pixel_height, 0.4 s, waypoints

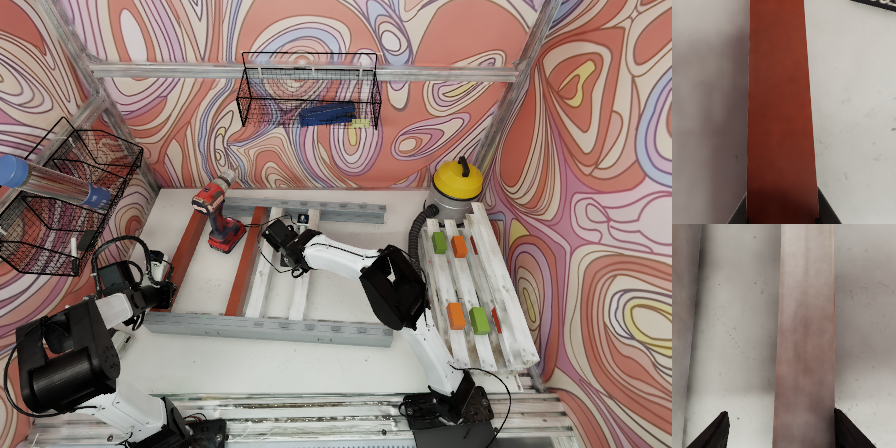R -90 811 542, -2 83 56, 100 6 -5, 62. L -462 837 444, 4 77 64, 100 0 -6, 30. Camera 872, 1 77 63, 100 -1 0

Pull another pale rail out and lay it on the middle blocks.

R306265029491499493501 L170291030498498498470
